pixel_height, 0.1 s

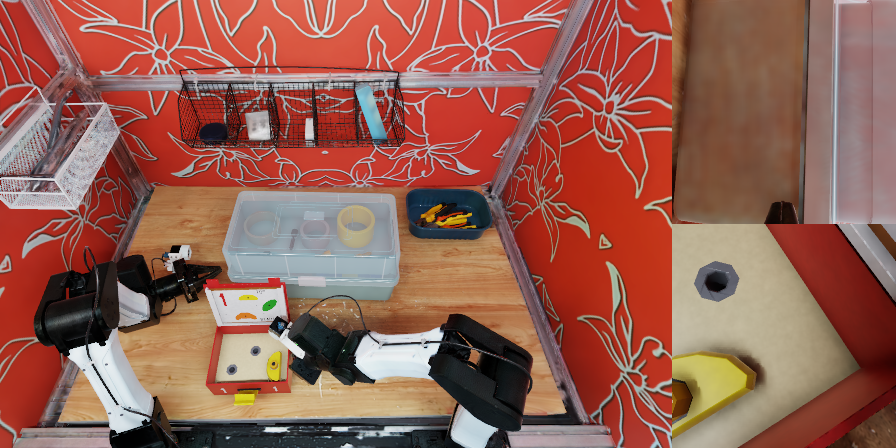R -97 843 320, -52 78 33, 49 -4 87, 0. L -312 790 514, 87 9 48, 8 -100 4, 0. Camera 877, -1 76 64, 100 1 0

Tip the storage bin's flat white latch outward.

R284353046500496508500 L216270087500500500501
